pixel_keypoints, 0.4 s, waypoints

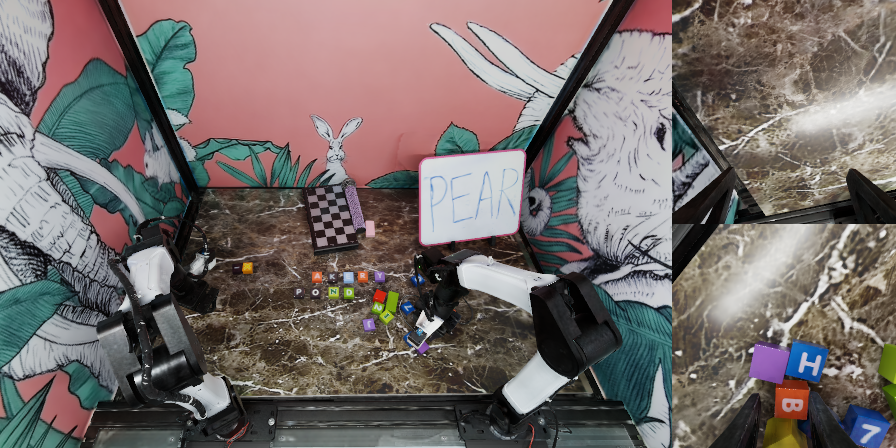R 232 279 847, -20 79 58, -74 -51 44, 39. L -353 196 819, 1 58 82, 94 27 -20, 92. Camera 863, 2 -64 -77

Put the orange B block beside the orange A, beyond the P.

R604620518595672521578653516 L341586500381628499341606501
